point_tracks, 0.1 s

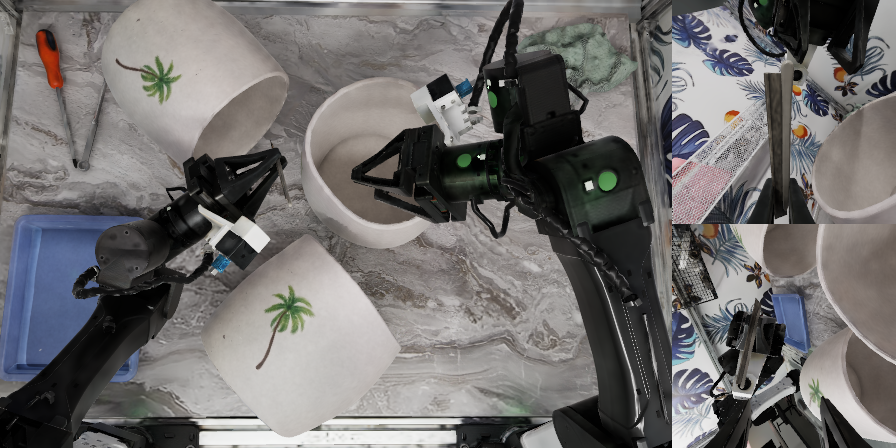R 43 -44 592, -84 6 54, 52 35 78, 49. L -74 -72 631, 83 -54 -12, 47 56 68, 10. Camera 902, 2 -17 -98
0: (482.4, 171.3, 0.527)
1: (359.4, 170.2, 0.565)
2: (389.0, 196.1, 0.619)
10: (191.2, 217.8, 0.646)
11: (280.0, 170.4, 0.642)
12: (265.8, 153.8, 0.621)

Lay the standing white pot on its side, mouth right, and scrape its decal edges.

0: (459.9, 167.2, 0.533)
1: (345.0, 161.5, 0.585)
2: (380.9, 181.6, 0.637)
10: (167.8, 228.0, 0.648)
11: (249.2, 169.8, 0.650)
12: (238.5, 158.1, 0.640)
